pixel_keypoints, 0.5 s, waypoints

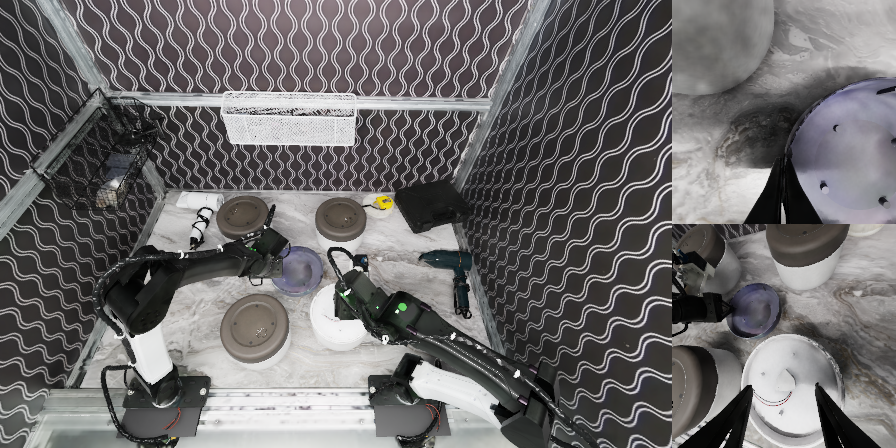R 32 190 780, -29 4 96, 96 4 29, 64. L -212 143 973, -3 21 98, 100 0 3, 3. Camera 885, 3 -62 -78

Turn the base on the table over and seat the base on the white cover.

R539588520496582489523552507 L422539428433546437429546437
